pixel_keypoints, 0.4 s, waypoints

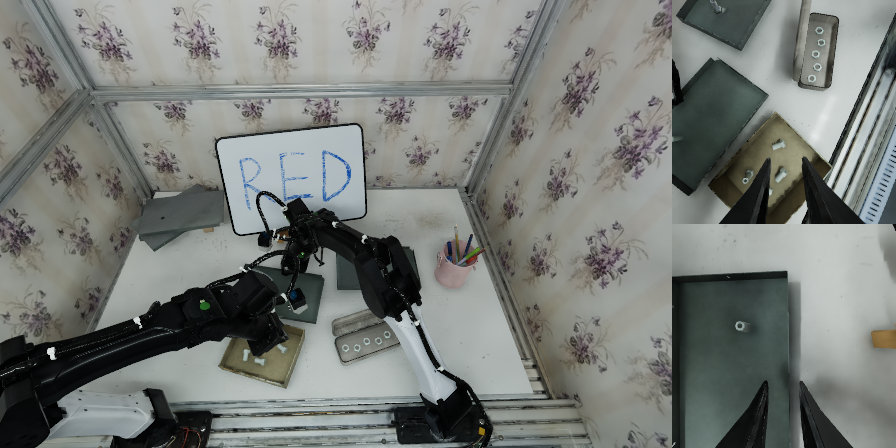R -142 124 978, -49 54 68, 15 -71 68, 27. L -123 244 765, 42 40 81, 48 66 -58, 28. Camera 863, 0 -65 -76

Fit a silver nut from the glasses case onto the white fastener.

R491518460471565462475540469 L441647484468676493460652487
